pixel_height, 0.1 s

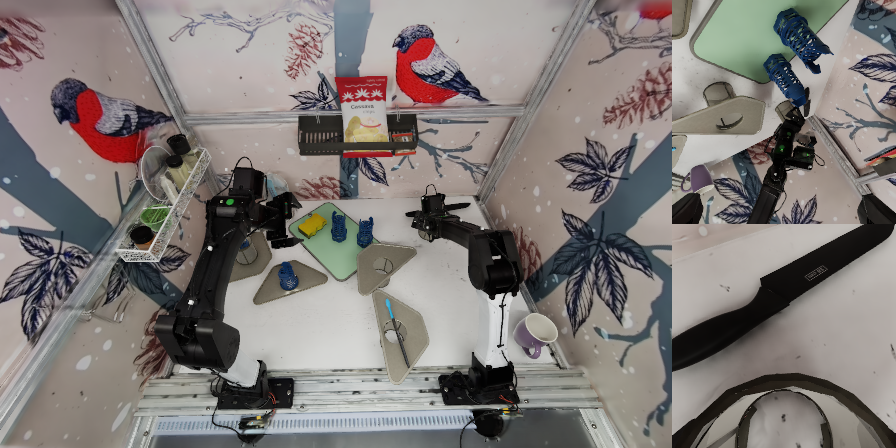R 359 826 695, 28 71 65, 91 1 -40, 81. L -115 572 489, 57 70 44, -6 -50 87, 88. Camera 880, -2 76 65, 100 2 0

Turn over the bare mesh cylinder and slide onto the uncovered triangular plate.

R431224055500500499490 L299224301497498500501
